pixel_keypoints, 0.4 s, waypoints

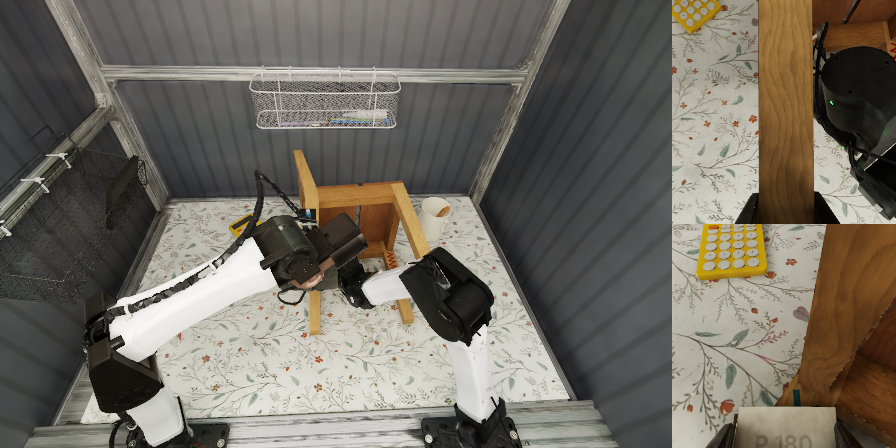R -57 117 918, -54 -15 83, 79 -44 43, 54. L -51 99 650, -3 18 98, 100 -2 4, 28. Camera 805, 2 -68 -73

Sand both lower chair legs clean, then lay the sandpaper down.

R504585521473578523491561518 L473570504485572503467573503
